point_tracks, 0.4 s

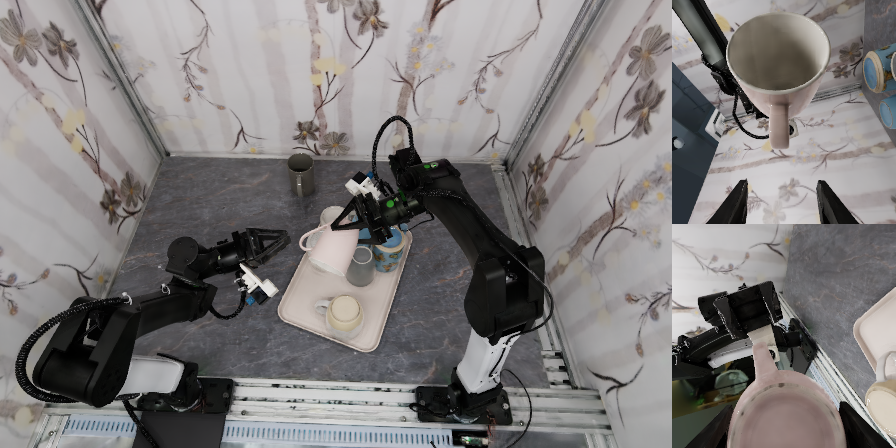R 16 17 775, -89 41 19, 36 40 84, 71. L -112 30 778, 95 -32 5, 4 26 97, 47. Camera 921, 0 -56 -83
0: (397.2, 208.2, 0.752)
1: (336.0, 223.5, 0.736)
2: (351.0, 240.1, 0.813)
10: (227.2, 257.1, 0.772)
11: (285.1, 241.9, 0.810)
12: (279.6, 235.0, 0.746)

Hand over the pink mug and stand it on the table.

0: (385.7, 209.0, 0.751)
1: (328.5, 229.8, 0.752)
2: (337.4, 238.2, 0.795)
10: (236.5, 258.8, 0.773)
11: (292.9, 240.7, 0.813)
12: (288.0, 233.2, 0.749)
